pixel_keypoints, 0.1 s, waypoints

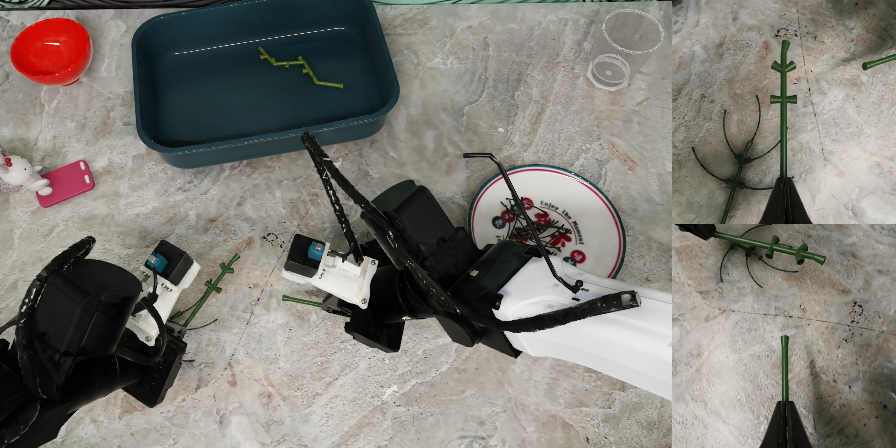R -3 91 682, -62 22 76, 24 -87 44, 4. L -177 120 662, 30 -4 95, 86 46 -25, 4. Camera 716, -1 -45 -89

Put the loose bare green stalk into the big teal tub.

R569562485488591485492568482 L267707500346670501332657499
